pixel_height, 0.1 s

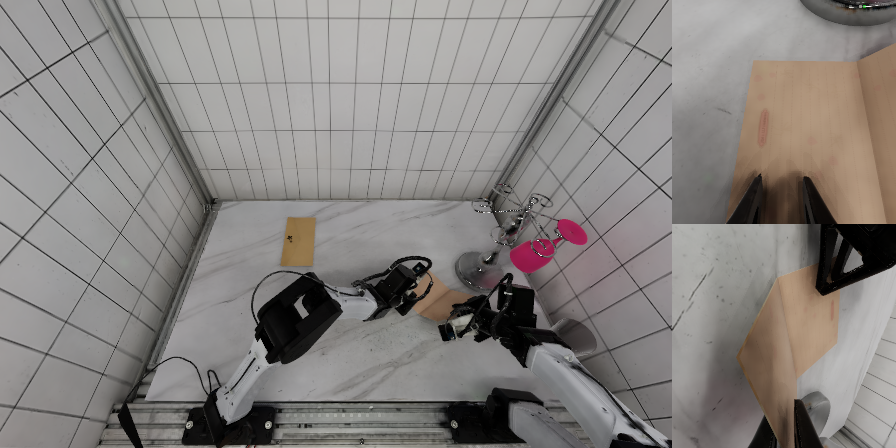R 339 732 308, -25 76 60, -29 -66 70, 11. L 222 785 386, 58 68 45, 61 1 -79, 26. Camera 800, 0 76 65, 100 0 0

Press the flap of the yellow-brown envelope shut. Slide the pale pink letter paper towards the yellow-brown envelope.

R457310066501500500489 L410288042500501498499
